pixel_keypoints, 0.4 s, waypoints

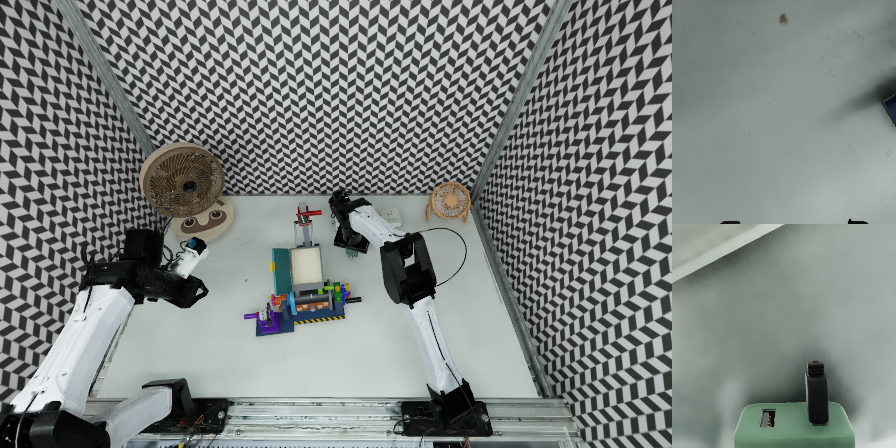R 58 76 1034, 8 44 90, 95 24 -21, 61. L -342 160 763, 19 28 94, 91 32 -27, 38. Camera 871, -1 -64 -77

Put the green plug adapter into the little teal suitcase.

R516512499511532496524537502 L327590500372605499351589501
